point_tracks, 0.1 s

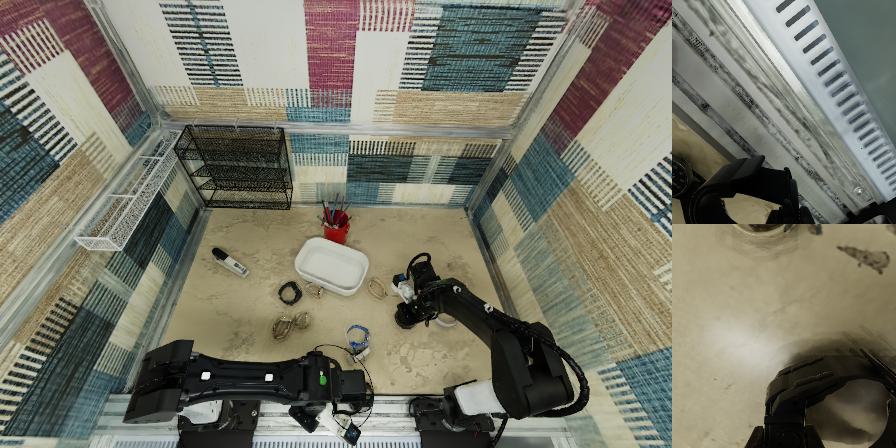R 211 295 860, -26 55 79, 90 -16 41, 21. L -55 449 663, -7 72 69, -58 53 -62, 8. Camera 894, 2 -62 -78
0: (422.9, 306.0, 0.765)
1: (398.1, 320.0, 0.852)
2: (408.4, 316.1, 0.868)
10: (314.3, 395.6, 0.580)
11: (309.6, 415.5, 0.654)
12: (316.9, 404.5, 0.672)

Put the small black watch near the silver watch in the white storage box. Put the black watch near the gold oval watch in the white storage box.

0: (422.9, 306.0, 0.765)
1: (400.8, 319.0, 0.856)
2: (405.8, 317.0, 0.864)
10: (312.4, 360.3, 0.587)
11: (313.8, 382.9, 0.664)
12: (317.0, 374.5, 0.678)
